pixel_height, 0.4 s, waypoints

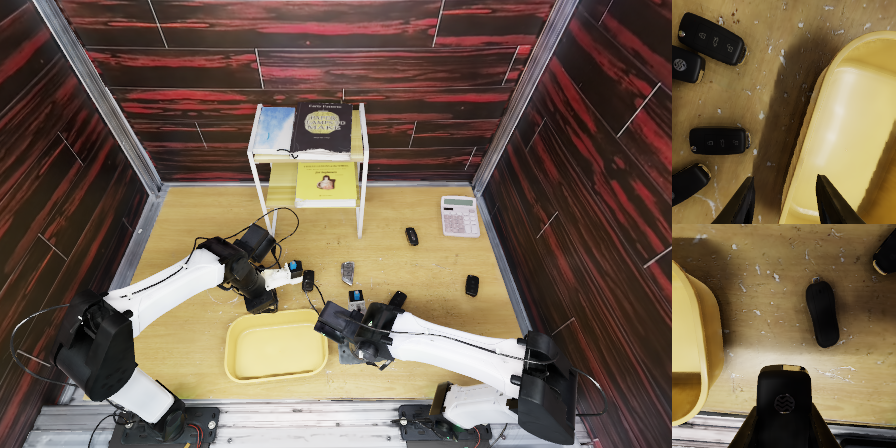R 57 785 257, -3 97 25, 100 1 9, 33. L -157 789 373, 27 96 3, 37 -7 -93, 41. Camera 891, 1 79 62, 100 -1 0

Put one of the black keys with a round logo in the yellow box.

R319345105500500500487 L256288106499411503511
